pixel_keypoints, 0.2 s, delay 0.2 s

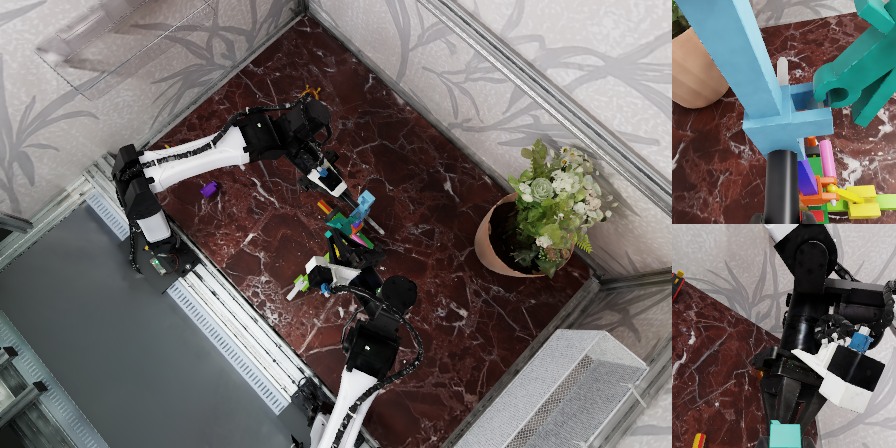R -2 24 828, -52 -77 36, 57 -63 -53, 12. L 16 -63 951, 68 64 36, -69 72 2, 15. Camera 1166, 0 -21 -98

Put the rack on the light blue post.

R531601486493526482499516489 L468399500505462500511451500
